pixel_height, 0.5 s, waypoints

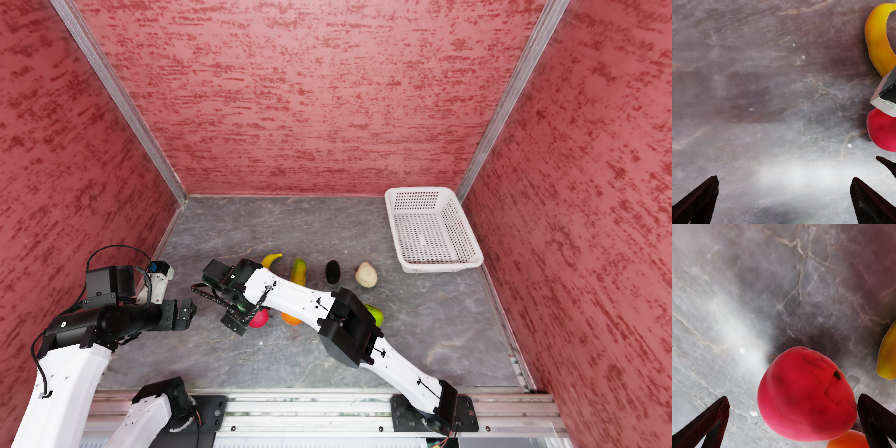R -233 739 282, -17 98 9, 50 0 87, 90. L -396 639 248, 0 88 48, 100 0 0, 90. Camera 800, 1 77 63, 100 -1 0

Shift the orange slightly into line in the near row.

R277303115492500485501 L173310161500500500501
